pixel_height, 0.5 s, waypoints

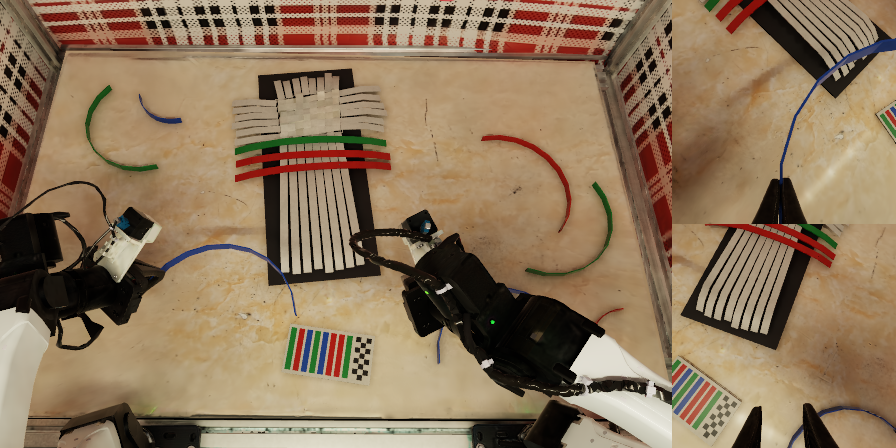R 120 697 222, -28 78 56, 89 -1 45, 31. L -264 741 240, 48 77 42, 76 -13 -64, 1. Camera 859, 1 92 40, 100 -1 0

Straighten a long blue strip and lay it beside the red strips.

R418278163500500500501 L189274123502482503499
